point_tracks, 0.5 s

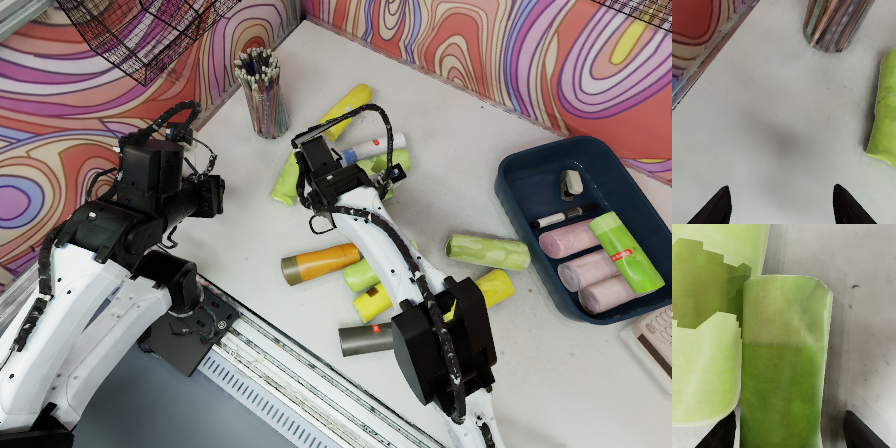R 41 -43 751, 25 -4 97, 47 88 -9, 66. L -242 -72 666, 6 -34 94, 100 5 -4, 60. Camera 699, -1 -39 -92
0: (342.3, 201.7, 0.635)
1: (346.1, 184.9, 0.755)
2: (366.0, 221.3, 0.747)
10: (172.5, 203.8, 0.553)
11: (225.3, 185.9, 0.664)
12: (182.5, 183.7, 0.667)

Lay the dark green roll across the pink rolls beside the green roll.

0: (342.2, 200.4, 0.632)
1: (353.7, 197.7, 0.749)
2: (358.3, 206.2, 0.747)
10: (172.5, 203.7, 0.553)
11: (225.6, 185.9, 0.664)
12: (182.3, 183.8, 0.667)
